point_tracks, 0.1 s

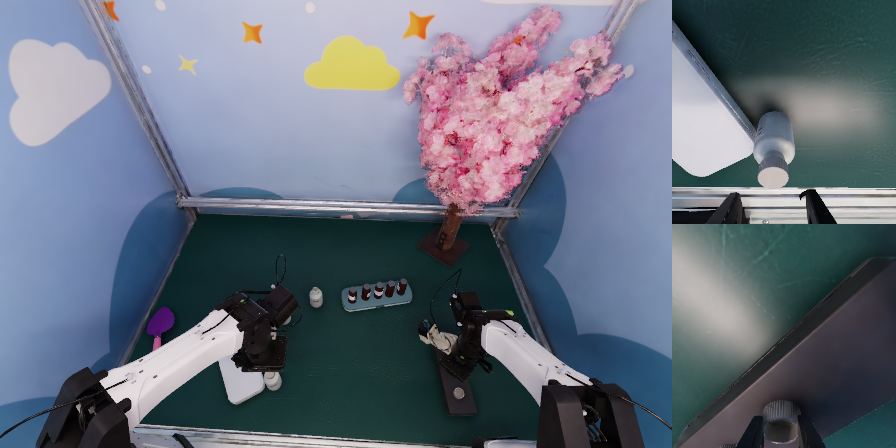R 295 362 778, 0 68 73, 70 -52 49, 21. L -158 330 721, 0 69 73, 100 -1 0, 41. Camera 860, 0 -68 -73
0: (467.5, 349.3, 0.691)
1: (448.5, 373.9, 0.768)
2: (457.0, 361.7, 0.788)
10: (259.1, 344.7, 0.634)
11: (281.6, 365.4, 0.721)
12: (255.3, 365.6, 0.721)

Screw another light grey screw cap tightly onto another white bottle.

0: (468.2, 347.0, 0.686)
1: (451.0, 368.7, 0.769)
2: (455.2, 362.7, 0.778)
10: (258.1, 343.5, 0.634)
11: (283.2, 363.0, 0.721)
12: (256.8, 364.7, 0.722)
